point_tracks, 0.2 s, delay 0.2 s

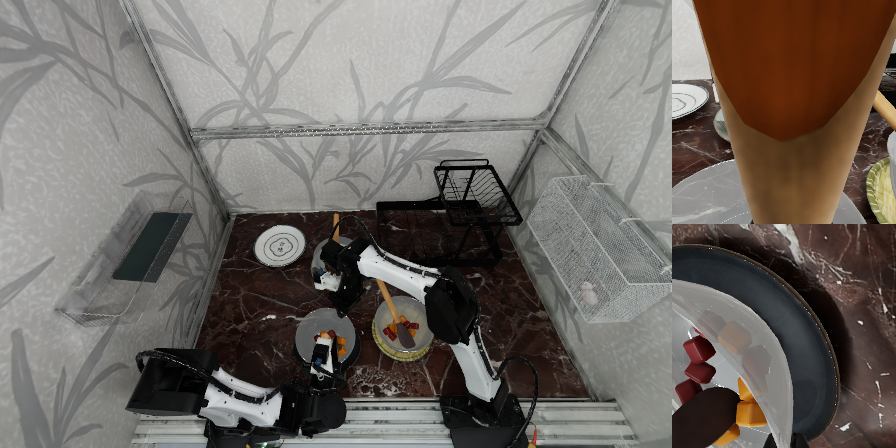R 17 261 856, -19 82 54, 59 -34 73, 6. L -13 298 748, 19 -70 69, 98 9 -18, 17. Camera 904, -4 -66 -75
0: (350.6, 284.0, 0.792)
1: (339.1, 315.7, 0.847)
2: (344.3, 310.6, 0.866)
10: (320.0, 391.5, 0.665)
11: (338.0, 341.5, 0.744)
12: (324.0, 339.1, 0.751)

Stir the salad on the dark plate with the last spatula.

0: (350.7, 284.0, 0.792)
1: (339.6, 315.2, 0.848)
2: (343.8, 311.1, 0.864)
10: (319.3, 391.6, 0.665)
11: (334.1, 341.0, 0.746)
12: (326.5, 339.7, 0.750)
